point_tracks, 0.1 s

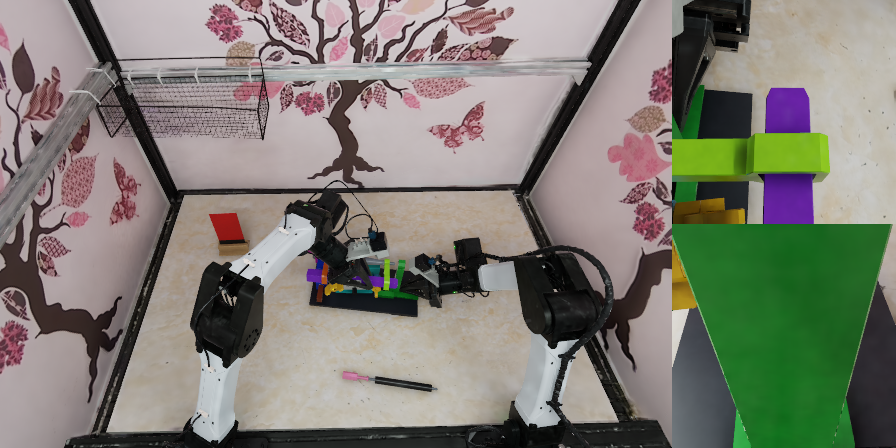R 180 167 976, -90 18 39, 13 -75 65, 2. L 71 130 854, 70 61 37, -12 62 -78, 15. Camera 894, 0 -64 -77
0: (452.2, 282.6, 0.929)
1: (405.0, 291.6, 0.969)
2: (405.1, 284.4, 0.983)
10: (330.0, 250.5, 0.809)
11: (366.7, 286.9, 0.841)
12: (367.6, 275.7, 0.868)

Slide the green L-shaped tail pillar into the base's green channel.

0: (449.1, 282.3, 0.933)
1: (402.3, 290.7, 0.976)
2: (402.7, 283.6, 0.990)
10: (330.1, 250.5, 0.810)
11: (366.9, 284.4, 0.847)
12: (367.5, 277.9, 0.862)
